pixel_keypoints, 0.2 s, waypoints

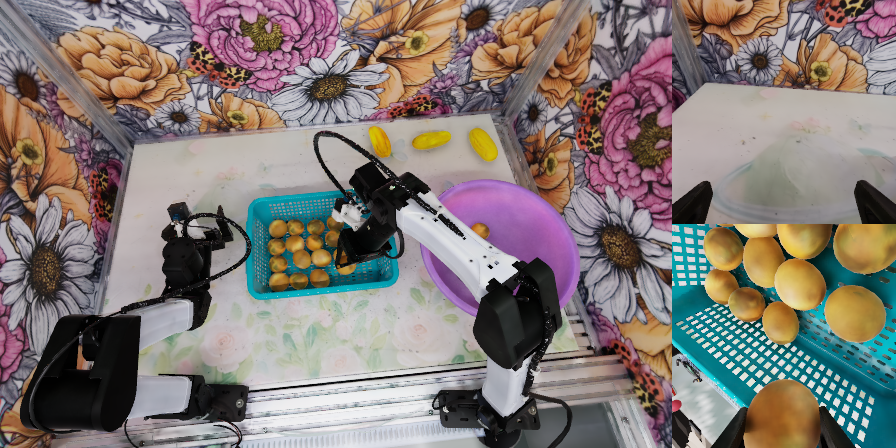R 25 82 737, -46 59 67, 78 -10 62, 45. L -318 -21 793, -20 -76 61, 98 -20 7, 93. Camera 822, -1 -42 -91

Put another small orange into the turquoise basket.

R536521563499569561518562552 L362550500389480500341494500
